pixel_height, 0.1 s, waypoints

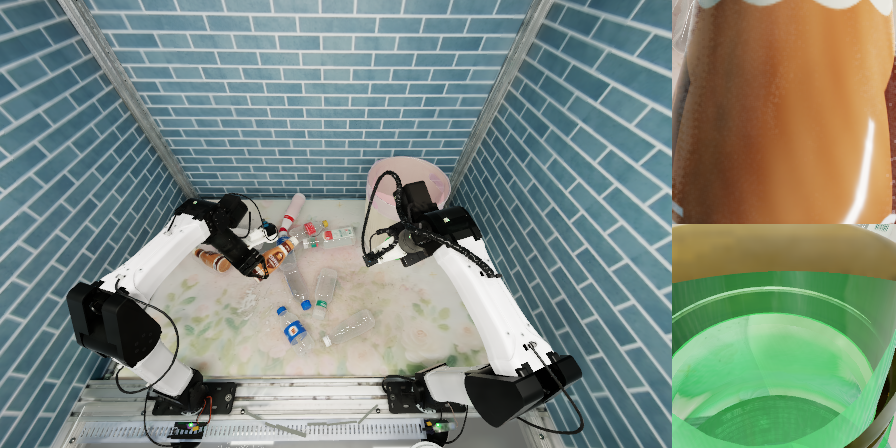R 176 528 366, 2 88 47, -42 -42 80, 59. L -211 619 336, 42 90 -11, 67 -39 -63, 56. Camera 797, 1 77 64, 100 -1 0

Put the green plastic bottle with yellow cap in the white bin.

R406237307506501504481 L264268198499498496480
